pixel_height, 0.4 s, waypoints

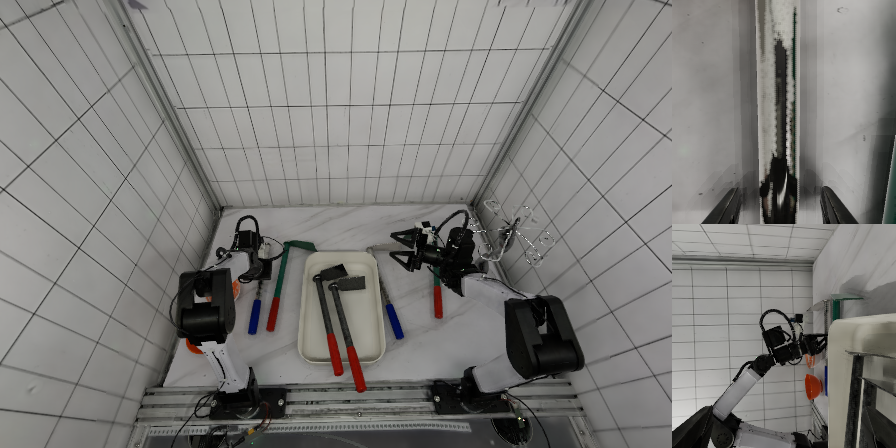R 171 679 481, -92 11 38, 11 99 -2, 91. L -280 879 501, -1 94 34, 100 0 2, 49. Camera 896, -1 77 64, 100 1 0

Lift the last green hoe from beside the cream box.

R394246216500500500501 L263260096502502500501
